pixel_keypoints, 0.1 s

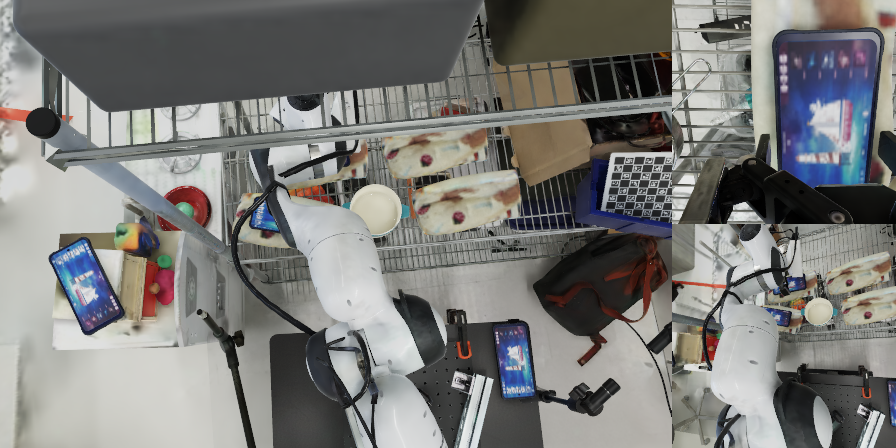R -53 -171 1305, 2 17 98, 14 97 -18, 88. Camera 1311, 0 -19 -98

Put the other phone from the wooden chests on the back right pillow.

R475369487475364488481427488
